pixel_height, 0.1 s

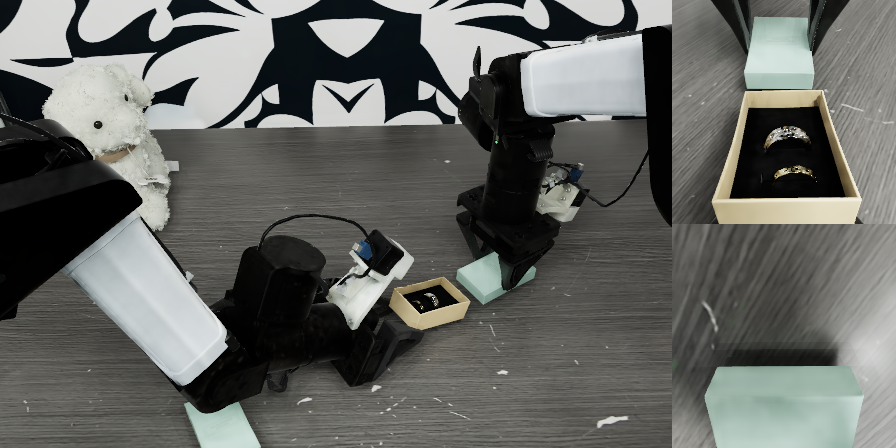R 172 541 532, -2 100 -1, 51 0 -86, 50. L 48 544 452, 77 43 47, 52 0 -85, 46. Camera 570, -3 66 75, 100 4 0

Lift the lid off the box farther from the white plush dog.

R500271023500499498497 L398322026500500500498
